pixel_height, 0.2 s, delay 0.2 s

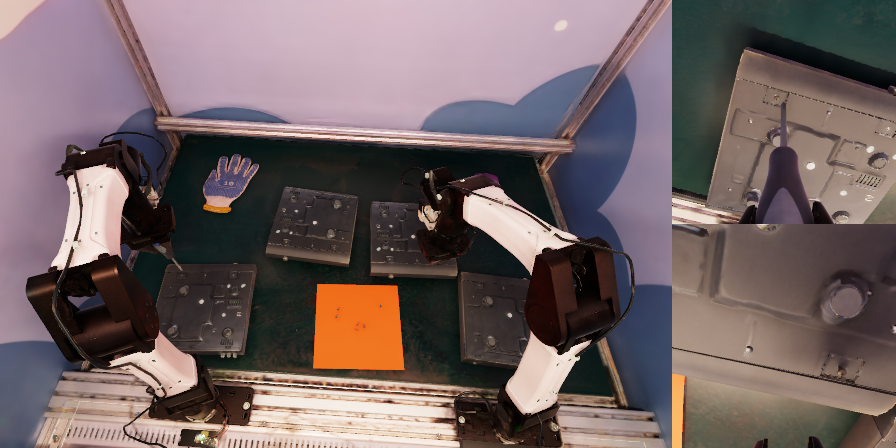R 242 760 404, -1 100 0, 98 1 21, 18. L -351 673 382, 1 100 0, 95 0 31, 26. Camera 851, 1 84 55, 100 -2 0

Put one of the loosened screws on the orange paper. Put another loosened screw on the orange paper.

R443252096500499500501 L162246177500500500474
